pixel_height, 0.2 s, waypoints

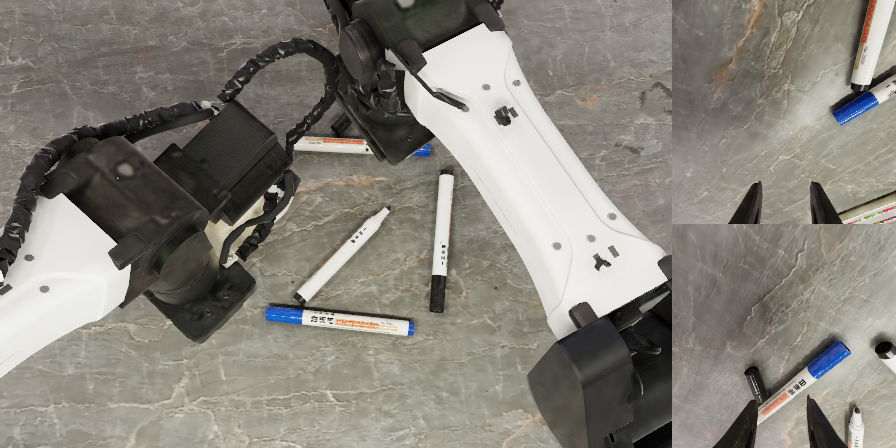R 39 701 257, -5 99 10, 58 11 -80, 35. L -118 685 96, 0 100 -5, 72 -3 -69, 32. Camera 751, 0 98 22, 100 0 0

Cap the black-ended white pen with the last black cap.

R362104049510483502501 L199285072506500499501
